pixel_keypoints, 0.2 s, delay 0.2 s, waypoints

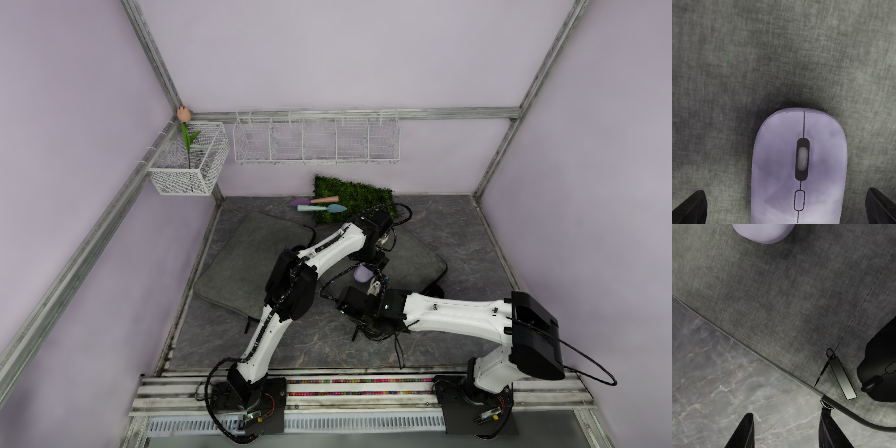R 64 255 798, -19 22 96, 86 51 5, 34. L 106 133 923, 14 49 86, 77 49 -40, 88. Camera 875, 0 -64 -77

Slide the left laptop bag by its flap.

R559635517541631517557646504 L517528463536567463507537470
